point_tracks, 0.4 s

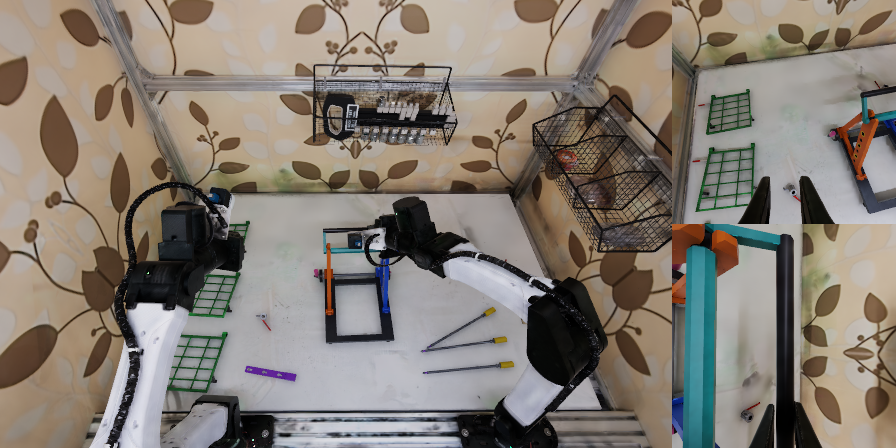R 92 17 894, -48 -15 86, -2 -98 -19, 13. L -210 34 720, 14 -18 97, 98 14 -12, 20. Camera 898, 0 -63 -77
0: (402.2, 239.5, 0.791)
1: (371.9, 236.7, 0.897)
2: (371.9, 224.2, 0.891)
10: (204.5, 256.3, 0.603)
11: (243.3, 241.7, 0.718)
12: (224.8, 239.0, 0.722)

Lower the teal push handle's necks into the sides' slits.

0: (401.3, 227.6, 0.807)
1: (371.9, 242.9, 0.905)
2: (371.1, 231.2, 0.912)
10: (204.5, 256.2, 0.603)
11: (243.3, 241.7, 0.717)
12: (224.7, 238.9, 0.722)
